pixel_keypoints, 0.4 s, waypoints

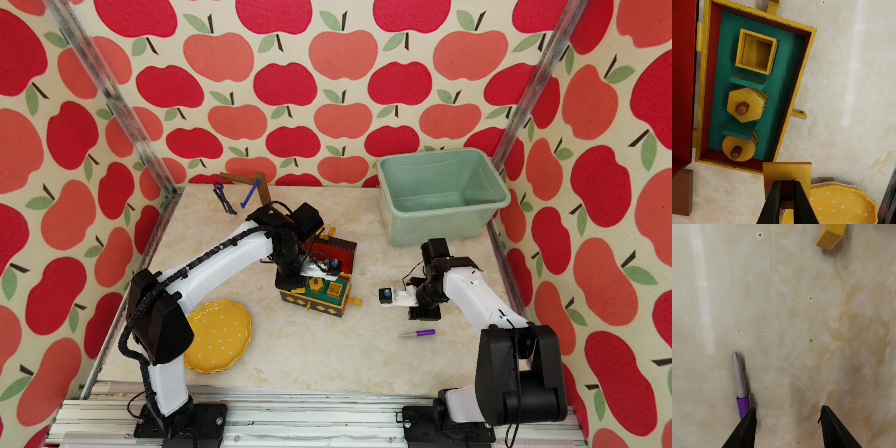R 197 223 847, -21 53 82, 1 -84 54, 47. L -94 149 808, 10 61 79, -2 79 -61, 10. Camera 885, -1 -61 -79

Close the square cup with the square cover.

R613623501596672488589631499 L476547523485589525487578516
